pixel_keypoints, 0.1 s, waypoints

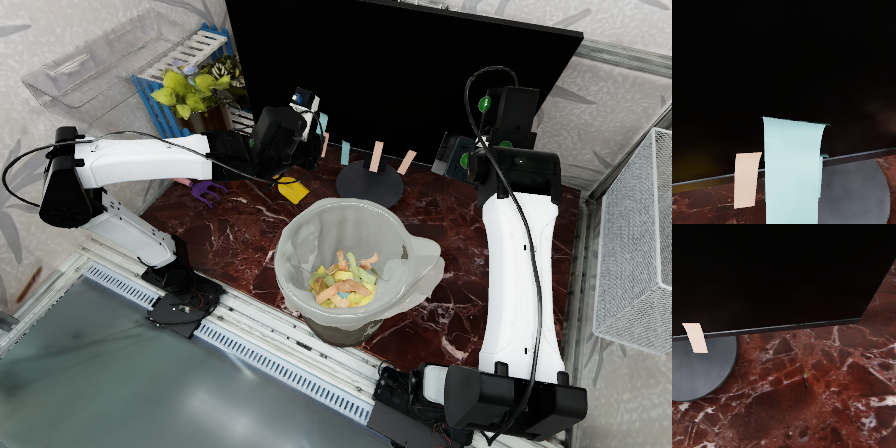R 247 -107 634, 21 -21 96, 93 34 -13, 94. L -41 -186 782, 47 -42 78, 87 37 -32, 17. Camera 811, 0 -57 -82

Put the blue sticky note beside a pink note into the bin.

R651416500 L447395433485400456478393452
